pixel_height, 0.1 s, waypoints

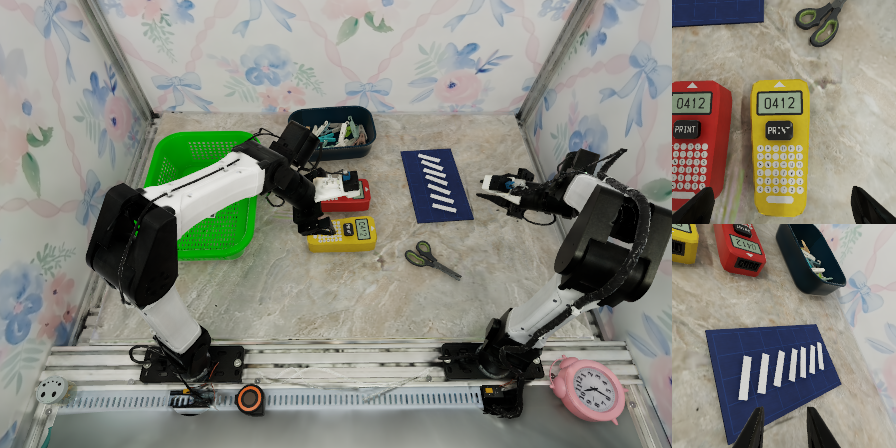R 352 703 543, -68 49 55, 24 -56 79, 26. L -7 697 470, 53 84 11, 9 8 -99, 88. Camera 842, 1 84 53, 100 -1 0

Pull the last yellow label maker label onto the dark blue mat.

R485188141501500500501 L329213145501499500501
